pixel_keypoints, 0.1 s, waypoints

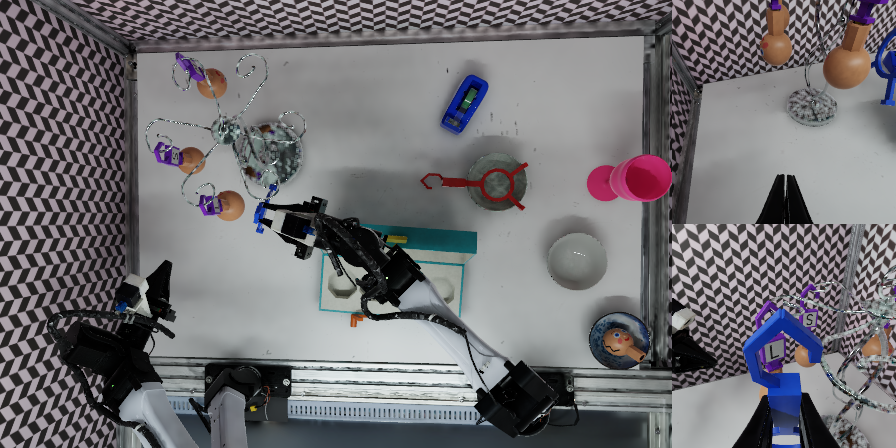R -115 -18 797, -95 -30 11, 30 -95 -4, 18. L -323 83 918, 35 -89 29, 94 34 -8, 0. Camera 1071, -10 2 -99

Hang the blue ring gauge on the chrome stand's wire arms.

R501511502431485500435469501 L302655499336567499326562500
